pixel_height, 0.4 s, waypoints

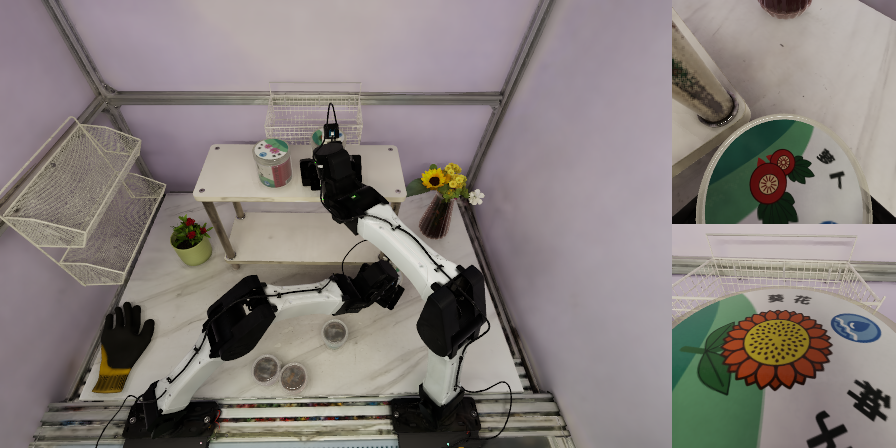R -11 519 628, -11 29 95, 99 -1 12, 91. L 153 824 465, 47 66 58, 77 1 -63, 82. Camera 885, 1 77 64, 100 -1 0

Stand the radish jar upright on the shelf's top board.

R332169391501499501501 L380278107501501500496
